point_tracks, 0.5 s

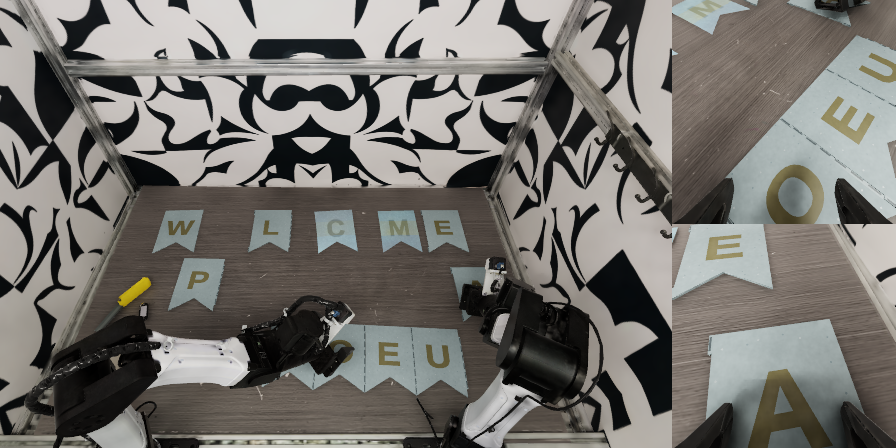R 375 173 981, 10 -22 97, 99 12 -8, 77. L 4 254 850, 62 4 79, 59 64 -49, 76. Camera 882, 1 -63 -78
0: (495.3, 311.3, 0.865)
1: (461.9, 288.5, 0.985)
2: (500.2, 293.4, 0.978)
10: (301.1, 349.1, 0.756)
11: (351.0, 354.4, 0.827)
12: (325.6, 320.9, 0.874)

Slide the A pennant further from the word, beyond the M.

0: (502.9, 329.9, 0.853)
1: (466.7, 307.6, 0.974)
2: (504.9, 313.5, 0.969)
10: (299.7, 362.3, 0.763)
11: (349.3, 363.6, 0.836)
12: (322.3, 331.0, 0.882)
